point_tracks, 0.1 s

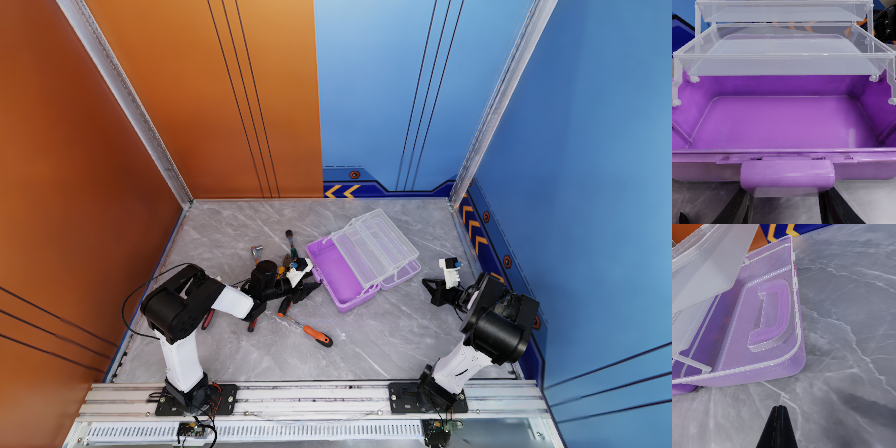R 298 193 930, -57 -25 78, 81 -6 58, 0. L -71 182 923, 83 -11 54, 47 67 -58, 46. Camera 883, 0 -65 -76
0: (459.1, 299.0, 0.836)
1: (424.0, 282.9, 0.924)
2: (427.8, 281.8, 0.936)
10: (279.9, 288.0, 0.858)
11: (318.6, 287.4, 0.904)
12: (310.2, 271.8, 0.942)

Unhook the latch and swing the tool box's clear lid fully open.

10: (280.6, 287.6, 0.858)
11: (318.6, 286.1, 0.906)
12: (311.8, 273.1, 0.938)
